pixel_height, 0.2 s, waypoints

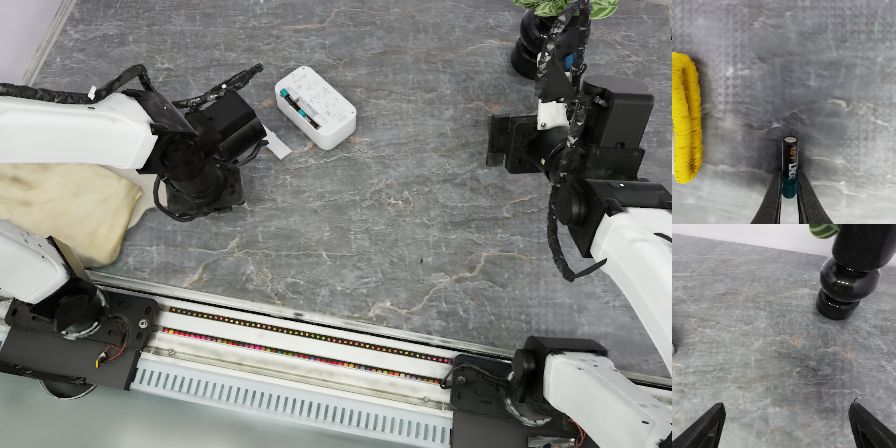R 250 565 394, -5 58 81, 100 0 7, 91. L -186 696 339, -3 98 18, 98 0 17, 9. Camera 710, 0 92 40, 100 1 0

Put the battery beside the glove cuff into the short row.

R526122145500500500499 L210205025505500495491
